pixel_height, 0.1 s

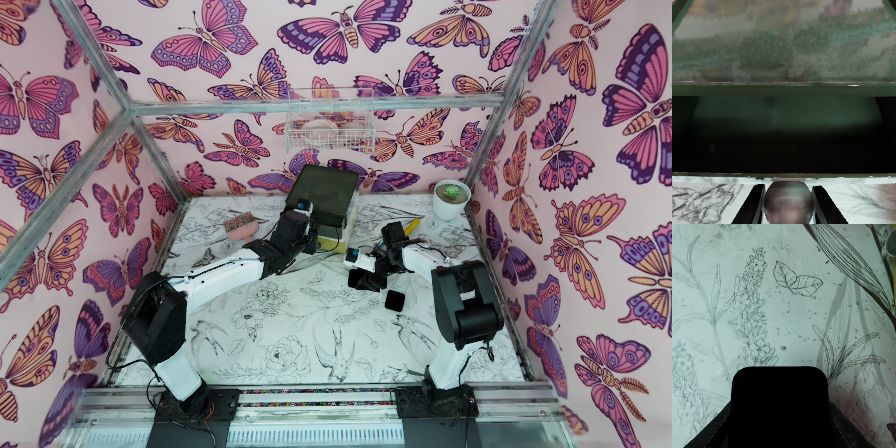R 57 830 452, -64 77 8, 16 3 99, 57. L -98 717 551, 23 57 79, 96 0 -28, 29. Camera 895, -2 78 63, 100 2 0

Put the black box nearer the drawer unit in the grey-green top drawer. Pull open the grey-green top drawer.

R360272102501506500496 L303244176497500501496
